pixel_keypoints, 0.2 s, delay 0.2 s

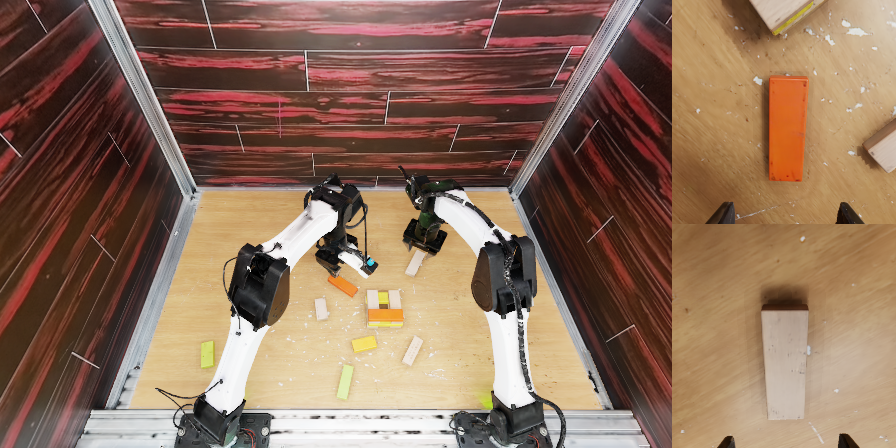R 236 80 965, 0 62 78, 86 40 -31, 48. L 10 116 918, 10 67 73, -59 64 -50, 49. Camera 881, 0 -62 -78

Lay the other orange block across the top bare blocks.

R591503500570533501595550498 L496523515493581508511553512
